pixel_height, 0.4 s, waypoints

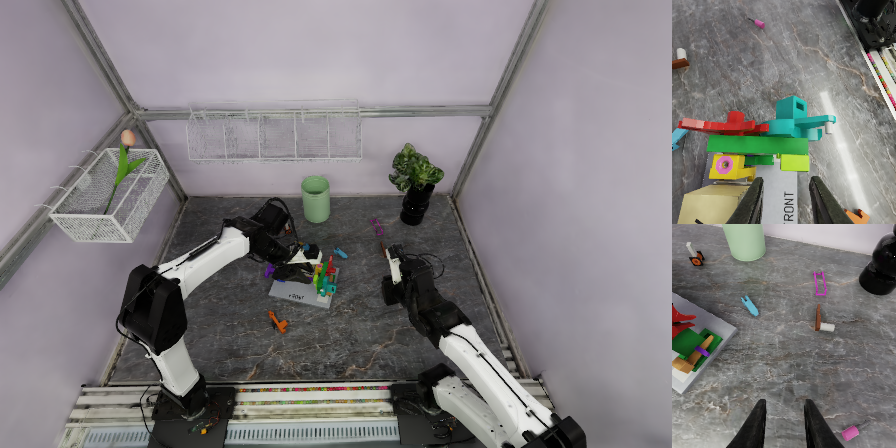R 153 713 394, -21 62 76, 96 -2 28, 30. L -78 721 402, 68 72 -15, -20 -1 -98, 31. Camera 878, 0 77 63, 100 0 0

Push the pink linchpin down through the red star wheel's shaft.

R400284127509548502501 L290271183503472495501
